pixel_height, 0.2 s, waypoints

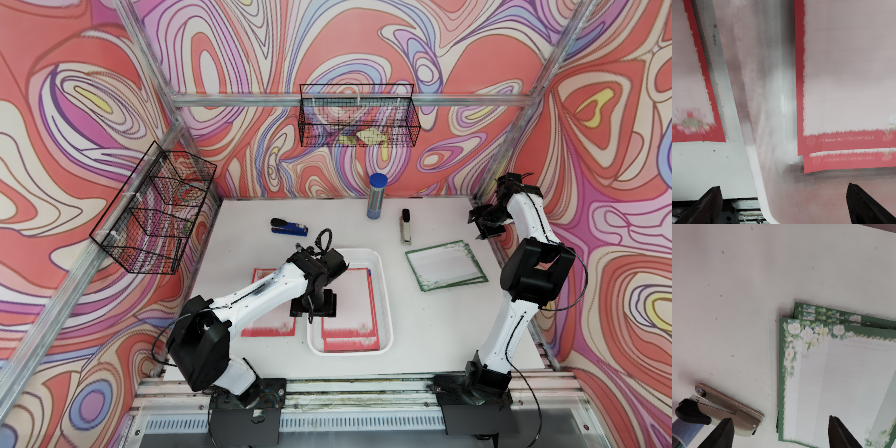R 474 745 586, -9 96 28, 25 30 -92, 59. L -63 773 304, 0 100 -1, 100 0 -2, 76. Camera 882, 0 77 64, 100 0 0

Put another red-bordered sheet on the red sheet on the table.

R475230137500500500501 L322313106501495500501
